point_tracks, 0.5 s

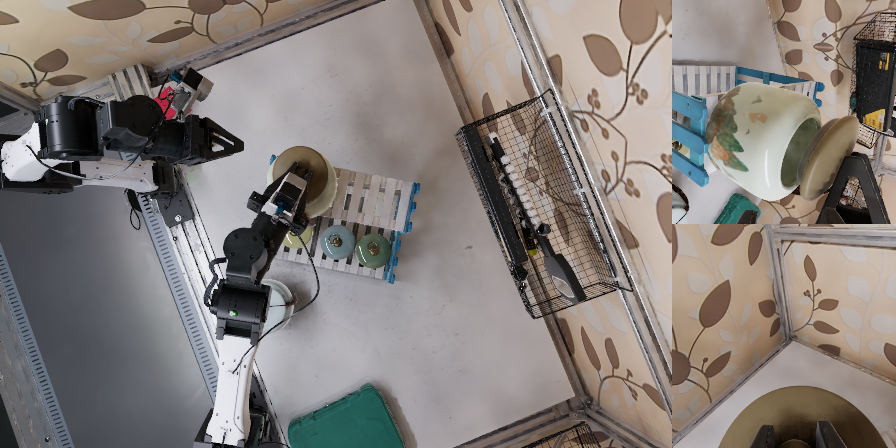R -61 -84 868, 43 -86 27, 87 48 11, 20. L -176 -128 870, 82 4 58, 58 -4 -82, 30. Camera 1296, 0 -5 -100
0: (265.9, 235.7, 0.836)
1: (289.1, 167.8, 0.866)
2: (310.3, 179.5, 0.871)
10: (158.6, 137.3, 0.800)
11: (237.5, 144.9, 0.849)
12: (225.1, 149.6, 0.890)

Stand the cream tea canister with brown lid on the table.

0: (263.6, 238.1, 0.817)
1: (293.1, 172.3, 0.851)
2: (303.8, 178.3, 0.853)
10: (158.7, 137.3, 0.800)
11: (237.5, 144.9, 0.849)
12: (225.1, 149.6, 0.890)
